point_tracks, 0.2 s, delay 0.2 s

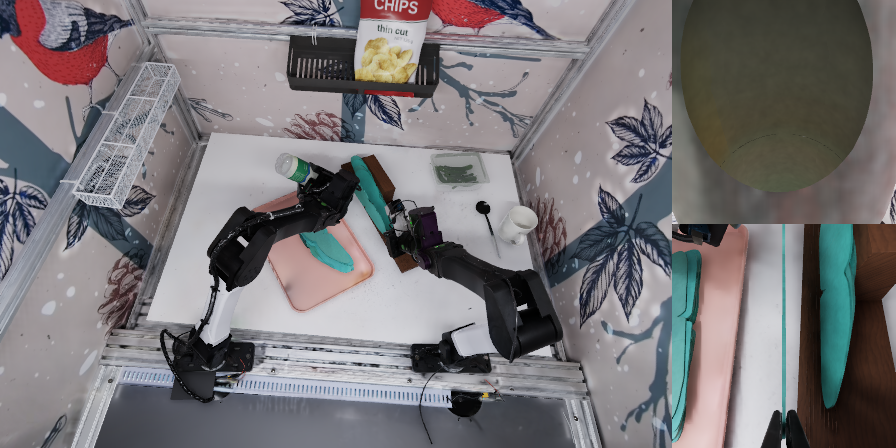R 150 31 1016, -43 -17 89, 87 -35 36, 2. L -85 -145 1024, -47 -61 64, -56 76 32, 62. Camera 969, 2 -50 -87
0: (413.7, 243.9, 0.910)
1: (384.6, 236.2, 1.012)
2: (390.8, 233.5, 1.020)
10: (325.6, 197.5, 0.948)
11: (299.6, 185.7, 1.037)
12: (314.6, 162.9, 1.011)

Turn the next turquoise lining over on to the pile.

0: (383.1, 262.0, 0.880)
1: (372.0, 246.0, 0.994)
2: (378.1, 241.9, 0.991)
10: (284.9, 200.5, 0.925)
11: (261.8, 183.9, 1.003)
12: (267.0, 171.3, 0.987)
